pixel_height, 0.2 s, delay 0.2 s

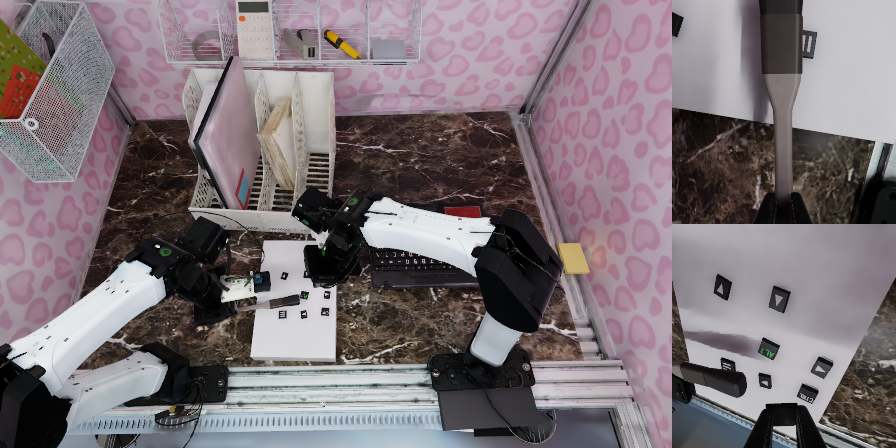R -50 768 305, -33 93 -14, 92 35 16, 15. L -226 790 257, 24 97 -1, 18 -6 -98, 10. Camera 875, -2 87 50, 100 2 0

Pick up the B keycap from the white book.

R316276127504496509496 L250297090505492499490
